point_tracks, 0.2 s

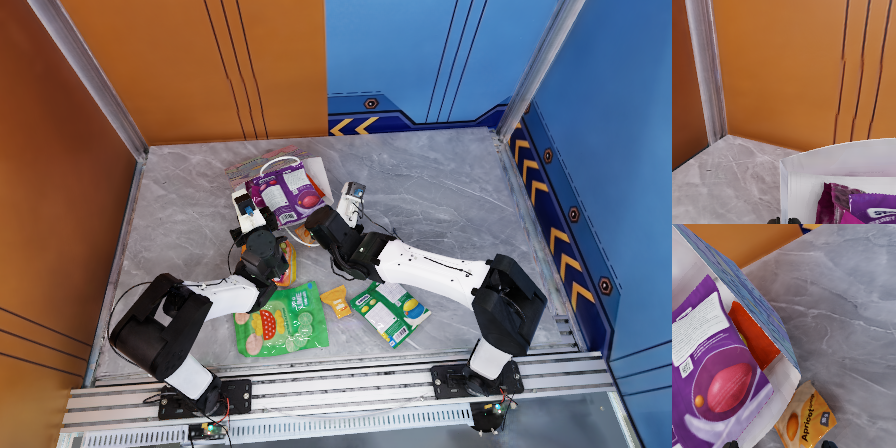R -13 -20 910, -18 -44 88, 90 29 33, 36. L -217 -50 889, -49 -77 41, 87 -42 24, 3. Camera 954, -1 -51 -86
0: (340.3, 239.9, 0.804)
1: (319.3, 211.9, 0.901)
2: (341.1, 219.0, 0.919)
10: (262.2, 243.7, 0.840)
11: (245.3, 199.9, 0.891)
12: (236.0, 204.0, 0.886)

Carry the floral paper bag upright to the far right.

0: (343.3, 236.2, 0.806)
1: (317.2, 200.0, 0.881)
2: (340.1, 203.1, 0.905)
10: (262.2, 243.7, 0.840)
11: (244.7, 200.1, 0.891)
12: (236.6, 203.7, 0.886)
